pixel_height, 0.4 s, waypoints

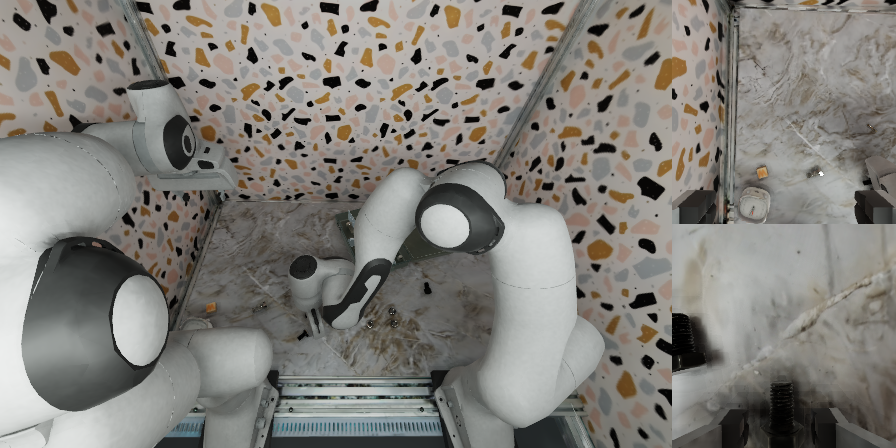R -67 872 361, 2 100 0, -33 0 94, 36. L -338 511 521, 0 100 -1, 100 0 3, 78. Camera 894, 1 76 65, 100 -1 0

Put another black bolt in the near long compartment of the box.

R309314014500501502501 L203197382500500500500
